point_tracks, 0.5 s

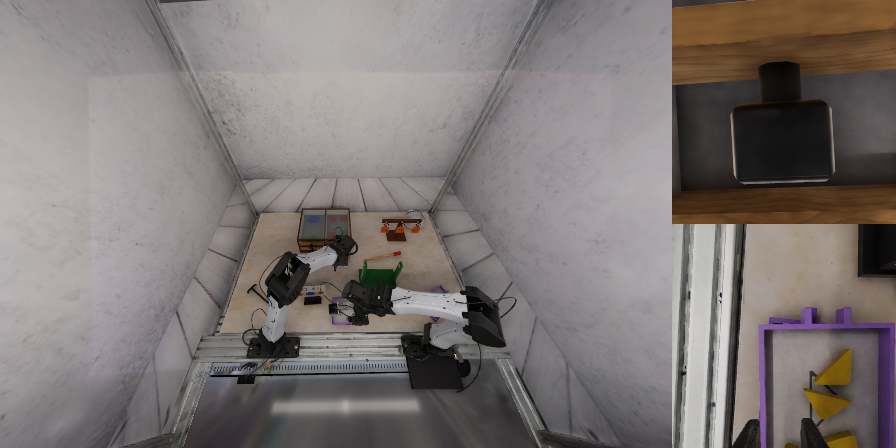R 51 364 751, -39 59 71, -7 -79 62, 25. L 6 186 974, -1 25 97, 100 6 -1, 52. Camera 902, 0 -65 -76
0: (363.8, 306.9, 0.666)
1: (349.4, 321.4, 0.737)
2: (348.2, 309.2, 0.765)
10: (337.6, 258.2, 0.858)
11: (344.1, 260.4, 0.974)
12: (330.2, 259.5, 0.974)

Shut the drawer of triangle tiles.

0: (362.7, 309.2, 0.668)
1: (348.5, 324.7, 0.735)
2: (347.1, 312.9, 0.763)
10: (337.4, 254.0, 0.867)
11: (344.3, 254.5, 0.985)
12: (330.4, 254.0, 0.985)
